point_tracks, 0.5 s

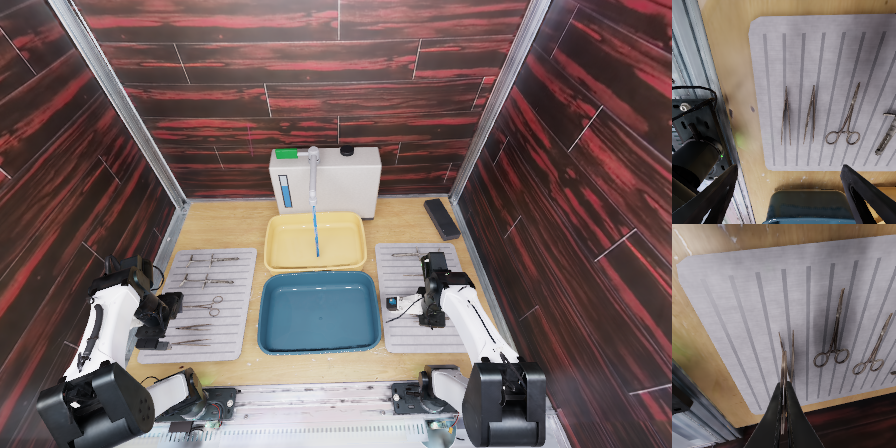R 256 261 832, 6 53 85, 12 -85 52, 5. L -433 277 768, 0 64 77, -3 -77 64, 94. Camera 894, 0 -63 -77
0: (434.4, 302.3, 0.731)
1: (425.3, 319.3, 0.826)
2: (424.9, 310.6, 0.839)
10: (150.1, 309.9, 0.676)
11: (179.3, 308.2, 0.804)
12: (165.0, 351.2, 0.731)

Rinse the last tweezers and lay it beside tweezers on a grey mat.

0: (440.1, 313.2, 0.750)
1: (430.5, 333.1, 0.836)
2: (429.2, 326.2, 0.849)
10: (150.1, 309.9, 0.676)
11: (179.3, 308.2, 0.804)
12: (164.9, 351.4, 0.731)
